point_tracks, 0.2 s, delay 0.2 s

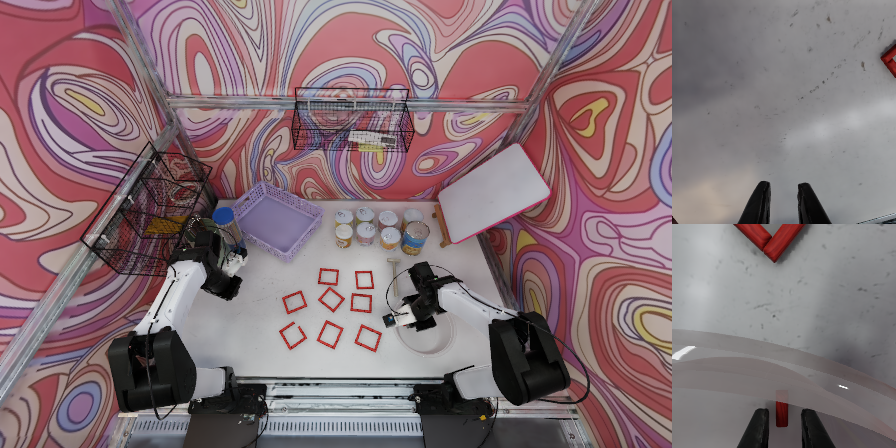R 228 307 873, -19 61 77, -29 -78 55, 18. L -312 203 828, 6 50 86, 93 28 -23, 19. Camera 896, 1 -63 -78
0: (424.7, 306.9, 0.781)
1: (410.8, 327.1, 0.863)
2: (405.6, 315.3, 0.884)
10: (214.6, 278.4, 0.725)
11: (237.4, 293.9, 0.824)
12: (226.5, 289.6, 0.833)

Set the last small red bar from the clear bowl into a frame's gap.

0: (424.3, 308.3, 0.785)
1: (410.9, 328.7, 0.866)
2: (405.6, 316.6, 0.888)
10: (214.7, 278.4, 0.725)
11: (237.5, 294.0, 0.824)
12: (226.5, 289.6, 0.833)
